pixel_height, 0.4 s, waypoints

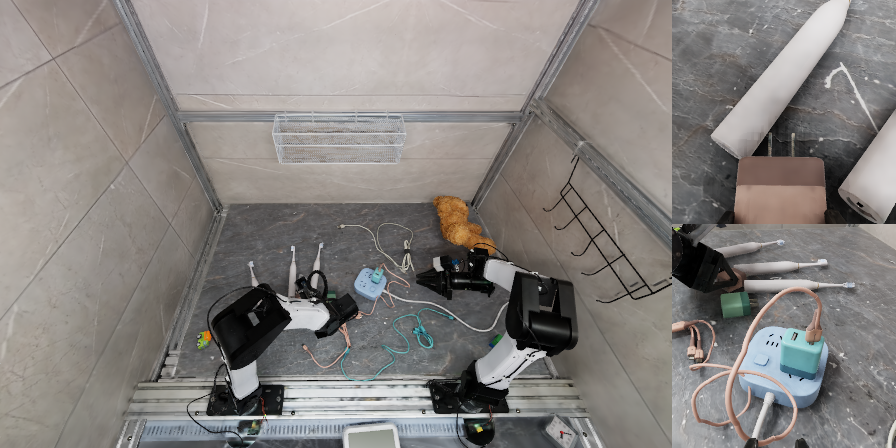R 273 762 426, -94 27 20, 20 0 98, 17. L -97 859 395, -45 61 65, 82 -1 58, 41. Camera 886, 0 76 65, 100 -1 0

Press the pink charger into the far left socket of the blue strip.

R421279124500500500499 L305301027500500500459
